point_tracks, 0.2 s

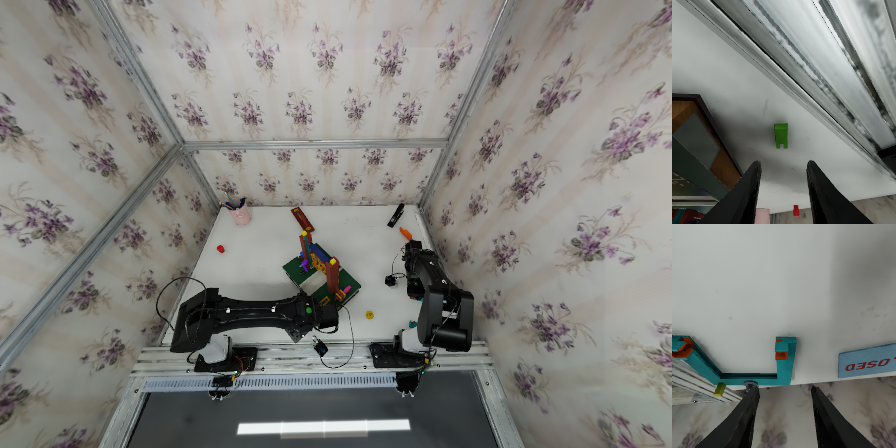R 327 269 850, 33 66 67, 23 -75 62, 45. L -126 365 768, -19 49 85, -71 53 -46, 41. Camera 883, 0 -65 -76
0: (415.7, 276.6, 0.770)
1: (418.4, 299.5, 0.830)
2: (418.2, 284.0, 0.871)
10: (302.7, 322.4, 0.666)
11: (294.1, 332.1, 0.754)
12: (307.5, 319.4, 0.782)

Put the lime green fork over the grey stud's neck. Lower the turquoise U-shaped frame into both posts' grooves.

0: (415.9, 278.6, 0.781)
1: (418.6, 301.3, 0.840)
2: (418.4, 285.8, 0.882)
10: (302.8, 322.8, 0.680)
11: (294.6, 332.0, 0.769)
12: (307.8, 319.4, 0.796)
